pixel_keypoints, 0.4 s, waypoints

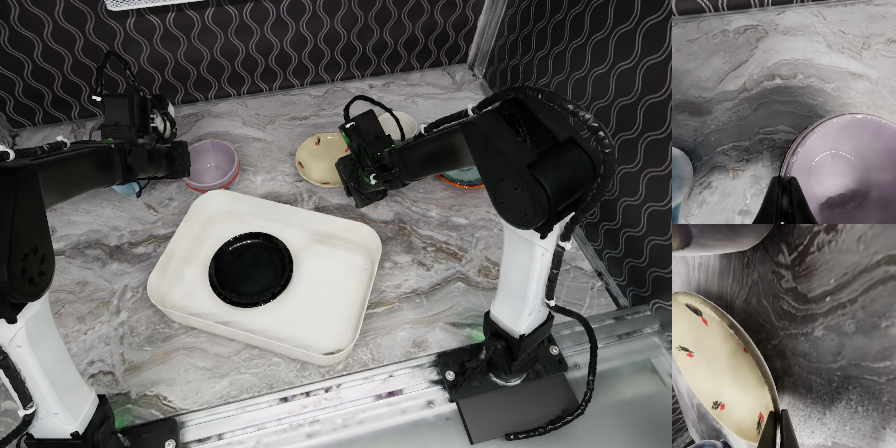R 27 -85 889, -28 1 96, 39 92 10, 3. L -308 -124 850, 9 -13 99, 99 -3 -9, 7. Camera 723, 0 -55 -84

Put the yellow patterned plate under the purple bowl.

R533427501510431501513442500 L313403497350404498340405497
